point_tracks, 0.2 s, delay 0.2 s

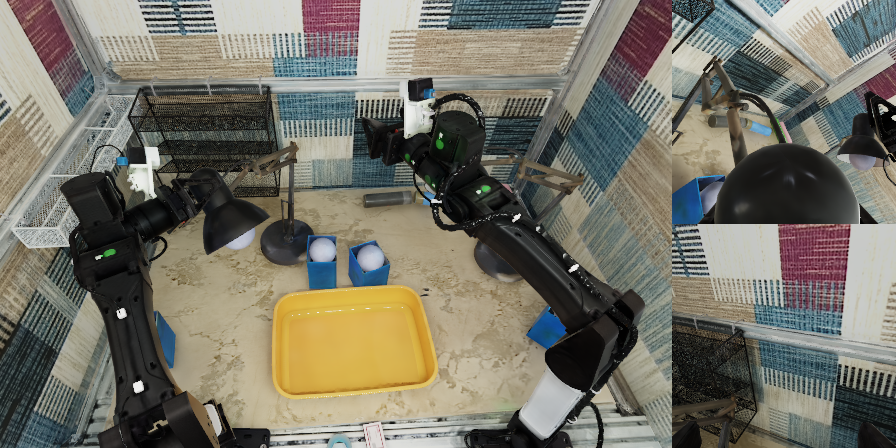R 94 -196 715, -46 -68 57, 89 -31 34, 80. L -228 -61 681, 66 -49 57, 54 -22 -81, 58. Camera 886, 0 -65 -76
0: (424.3, 156.4, 0.647)
1: (363.1, 124.9, 0.698)
2: (408.5, 113.3, 0.732)
10: (144.0, 222.8, 0.613)
11: (214.0, 183.0, 0.650)
12: (202.0, 195.8, 0.713)

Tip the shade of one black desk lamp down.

0: (461.9, 143.7, 0.614)
1: (393.6, 114.4, 0.667)
2: (437.3, 106.9, 0.709)
10: (146.2, 228.7, 0.616)
11: (214.1, 189.8, 0.658)
12: (201.2, 192.8, 0.705)
